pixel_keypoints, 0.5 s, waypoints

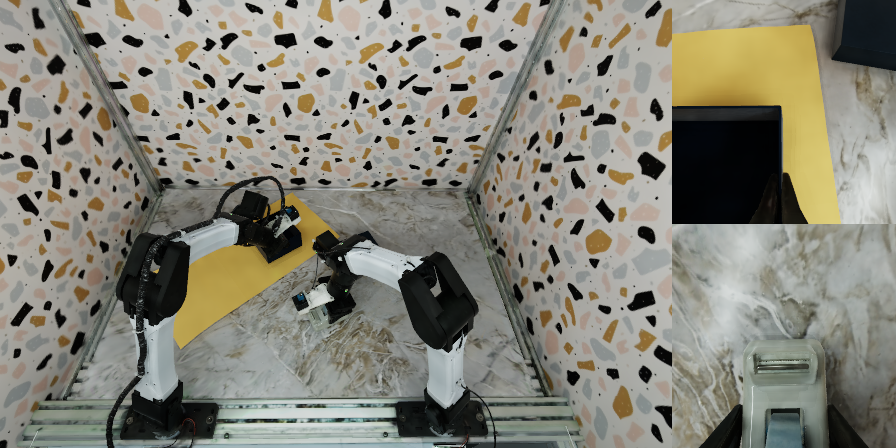R -24 232 890, -29 74 61, -42 -67 61, 54. L -152 61 1007, 47 25 85, 60 61 -51, 2. Camera 875, 2 -64 -77

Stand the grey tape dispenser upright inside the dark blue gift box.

R525557420507613439502582431 L422500460452514466449509462
